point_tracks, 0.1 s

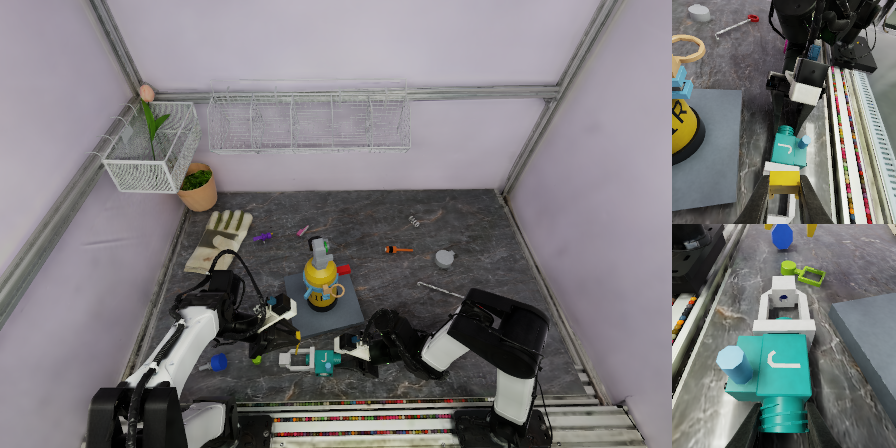R 9 337 831, -88 31 37, -1 -78 63, 33. L -97 253 746, 85 32 42, 14 64 -76, 19. Camera 878, 0 -63 -77
0: (384.3, 350.9, 0.787)
1: (339.8, 370.2, 0.815)
2: (339.4, 348.4, 0.848)
10: (240.9, 326.8, 0.696)
11: (293.1, 344.8, 0.732)
12: (292.4, 329.3, 0.761)

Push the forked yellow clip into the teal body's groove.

0: (384.3, 350.9, 0.787)
1: (339.7, 363.2, 0.825)
2: (339.5, 355.0, 0.837)
10: (248.7, 338.7, 0.721)
11: (302.0, 349.6, 0.747)
12: (302.5, 340.6, 0.759)
